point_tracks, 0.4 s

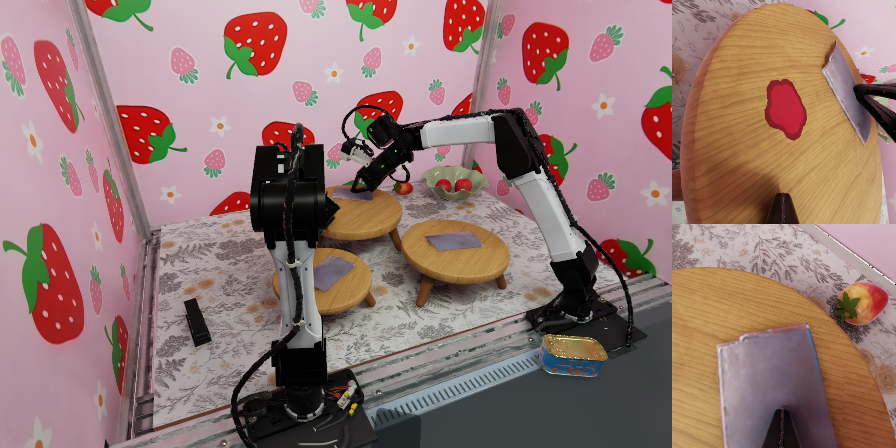R 56 -99 1104, -61 50 62, 42 -46 78, 0. L -26 -16 975, 24 5 97, 65 -75 -12, 0. Camera 612, -1 -86 -51
0: (384.1, 164.4, 1.029)
1: (354.1, 190.6, 1.096)
2: (356.8, 187.9, 1.112)
10: (311.4, 213.9, 0.859)
11: (328.3, 214.5, 0.974)
12: (323.2, 220.5, 0.976)

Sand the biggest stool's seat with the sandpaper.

0: (383.1, 163.4, 1.070)
1: (354.6, 187.4, 1.142)
2: (357.5, 184.7, 1.157)
10: (311.8, 219.8, 0.862)
11: (328.1, 223.3, 0.977)
12: (323.0, 229.3, 0.978)
